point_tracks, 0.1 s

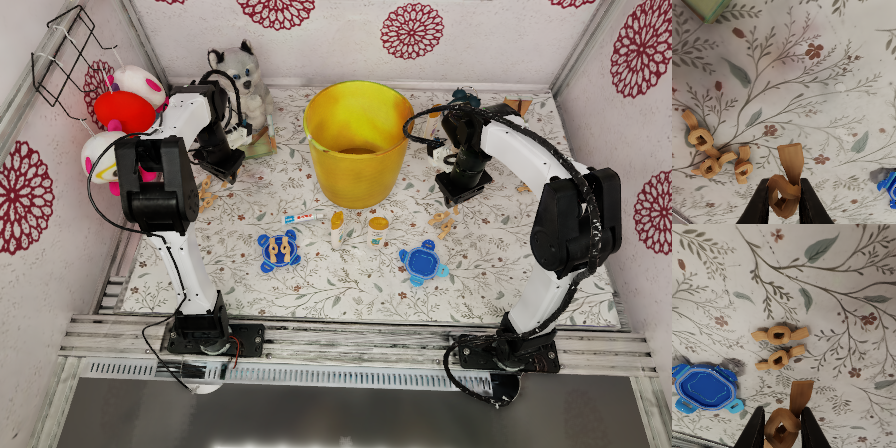R 266 -52 908, 1 50 86, 89 -39 22, 22. L -260 -111 970, 1 51 86, 89 38 -24, 19. Camera 873, -1 -49 -87
0: (468.5, 167.5, 0.805)
1: (446.3, 204.4, 0.904)
2: (461.8, 197.4, 0.913)
10: (214.4, 143.9, 0.867)
11: (234.5, 180.8, 0.965)
12: (221.1, 175.0, 0.974)

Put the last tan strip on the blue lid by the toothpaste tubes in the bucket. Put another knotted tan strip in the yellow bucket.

0: (471.6, 166.2, 0.793)
1: (450.2, 202.3, 0.894)
2: (462.2, 196.8, 0.901)
10: (212.8, 140.2, 0.851)
11: (231.9, 177.0, 0.952)
12: (220.9, 172.2, 0.959)
